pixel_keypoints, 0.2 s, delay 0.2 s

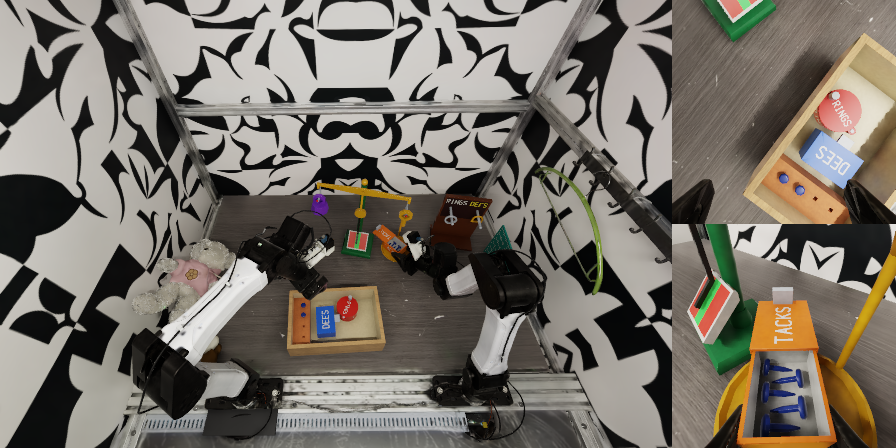R 226 93 1006, -59 -34 73, 77 -52 37, 48. L -67 143 781, 34 34 88, 64 60 -48, 88. Camera 903, 0 -62 -78

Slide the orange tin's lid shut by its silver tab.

R591562499558545501569532497 L455564500489600497463557502
